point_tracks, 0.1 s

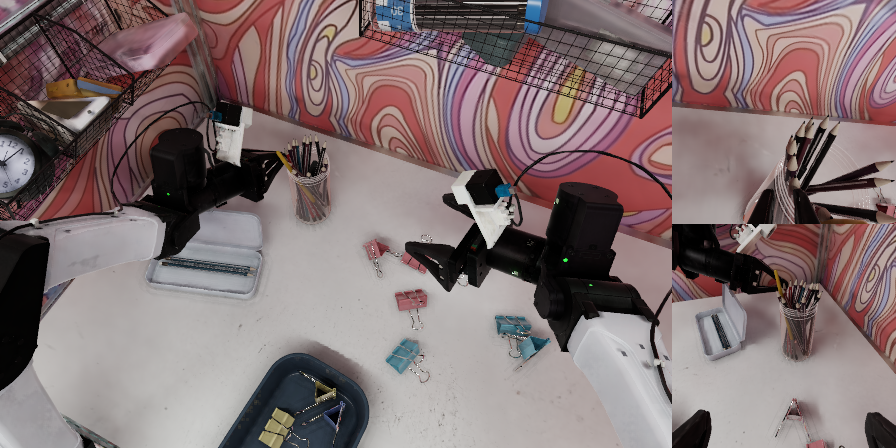R 137 0 596, -75 -32 57, 61 -67 43, 93. L -102 -111 730, 67 -43 61, 74 28 -61, 11. Camera 722, 0 -53 -85
0: (521.6, 255.2, 0.527)
1: (413.0, 252.6, 0.571)
2: (454.8, 197.9, 0.620)
10: (216.9, 184.9, 0.657)
11: (282.1, 160.1, 0.721)
12: (270.3, 156.6, 0.739)

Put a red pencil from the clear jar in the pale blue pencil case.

0: (521.7, 255.1, 0.527)
1: (413.0, 252.6, 0.571)
2: (454.8, 197.9, 0.620)
10: (218.2, 186.4, 0.655)
11: (283.6, 161.6, 0.718)
12: (272.1, 158.2, 0.736)
